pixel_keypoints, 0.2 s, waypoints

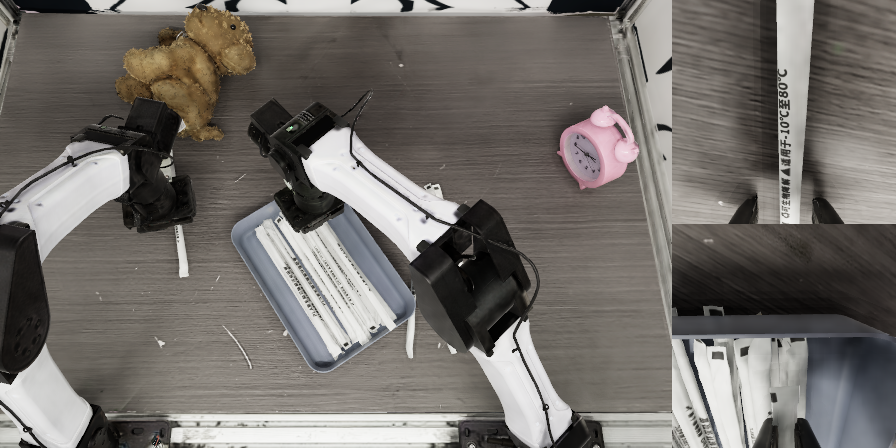R -28 -10 846, 2 36 93, 84 -51 17, 8. L -262 -6 878, 0 33 94, 98 -20 7, 27. Camera 843, 0 -32 -95

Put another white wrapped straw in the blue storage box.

R474445513466501510491479515 L317456502353494502327502502
